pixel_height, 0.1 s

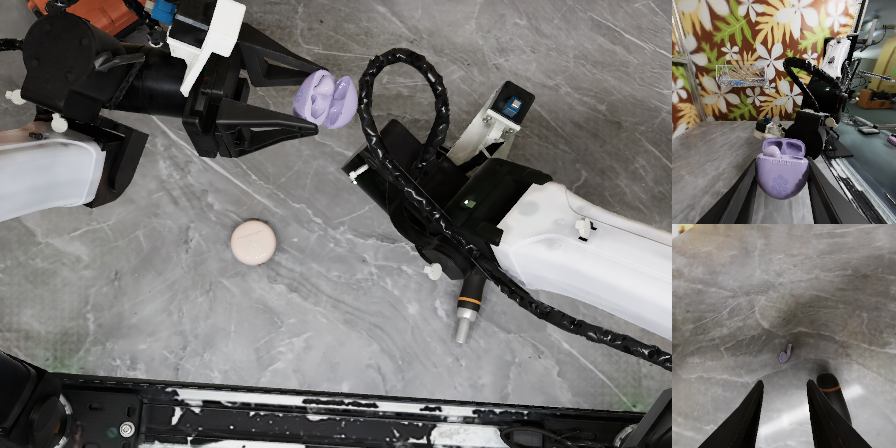R 124 726 270, 18 80 57, 87 14 -48, 43. L -22 559 273, 98 -9 -17, -18 -8 -98, 49. Camera 803, 0 96 29, 100 0 0

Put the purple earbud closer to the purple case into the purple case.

R461162070505513490501 L308085235492493502489
